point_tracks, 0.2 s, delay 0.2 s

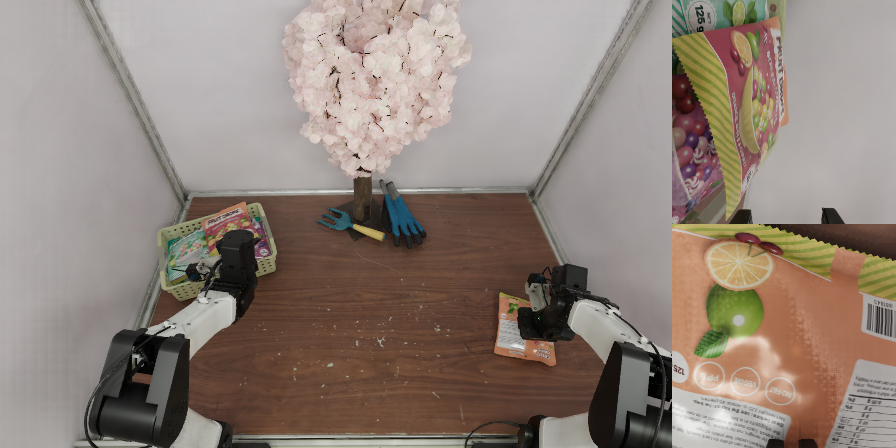R 460 252 884, 8 42 90, 99 5 -11, 10. L -248 40 906, -33 -42 85, -23 -83 -50, 33. Camera 882, -2 -64 -76
0: (552.0, 320.7, 0.776)
1: (523.1, 329.5, 0.886)
2: (536.3, 330.6, 0.883)
10: (239.6, 265.5, 0.804)
11: (230.1, 231.3, 0.892)
12: (238.3, 249.1, 0.919)

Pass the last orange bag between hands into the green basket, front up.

0: (530.8, 306.4, 0.809)
1: (504.6, 317.6, 0.918)
2: (516.8, 318.8, 0.915)
10: (237.6, 265.9, 0.770)
11: (228.7, 233.1, 0.864)
12: (236.8, 252.5, 0.887)
